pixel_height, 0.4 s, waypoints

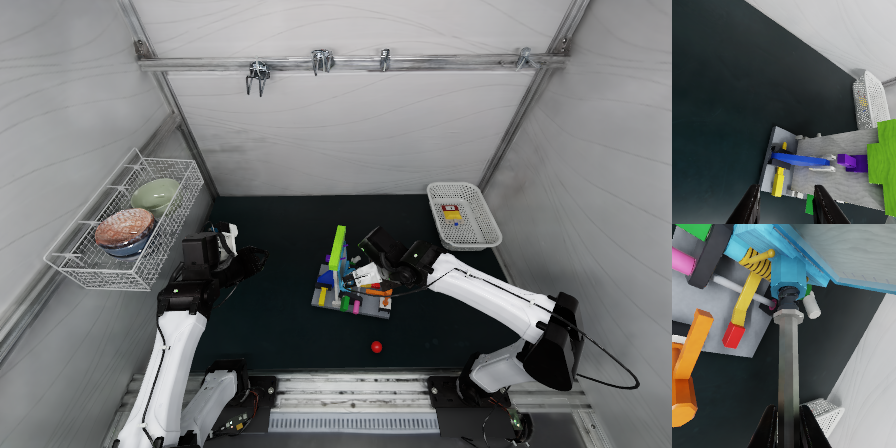R 117 668 406, -8 83 55, -32 -54 78, 13. L -204 606 398, 40 57 72, 79 -61 4, 36. Camera 862, -1 76 65, 100 1 0

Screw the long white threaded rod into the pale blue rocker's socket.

R377267188500500501487 L260257256500500500501
